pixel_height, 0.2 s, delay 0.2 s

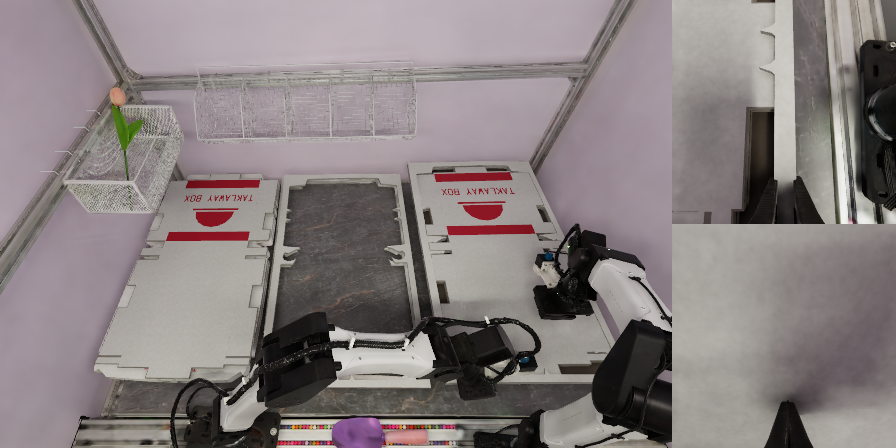R 458 793 331, 0 100 4, 100 0 -1, 0. L 290 798 194, 59 81 0, 0 0 -100, 12. Camera 876, -3 79 61, 100 3 0

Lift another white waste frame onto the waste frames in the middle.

R541324058490499504500 L498372117501500490488
